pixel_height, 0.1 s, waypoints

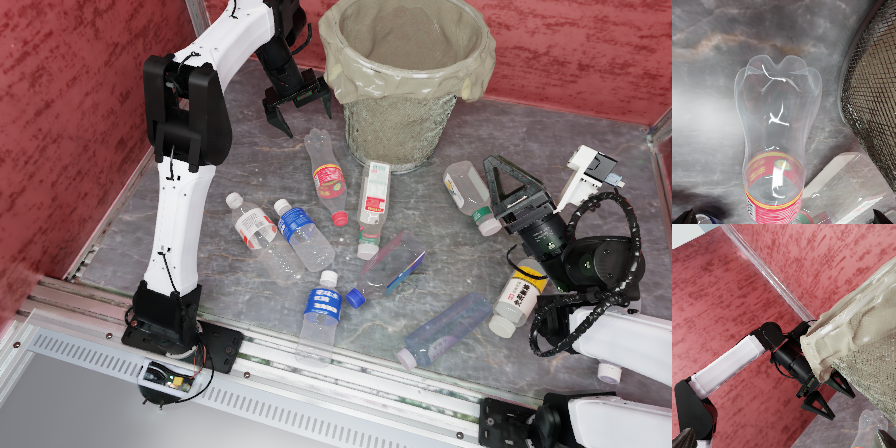R 226 432 362, -53 -33 78, 45 67 59, 84. L -53 585 600, 34 93 -12, 91 -30 27, 81. Camera 701, 0 85 52, 100 0 0

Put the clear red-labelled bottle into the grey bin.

R497165270499501500499 L308127094501500500499
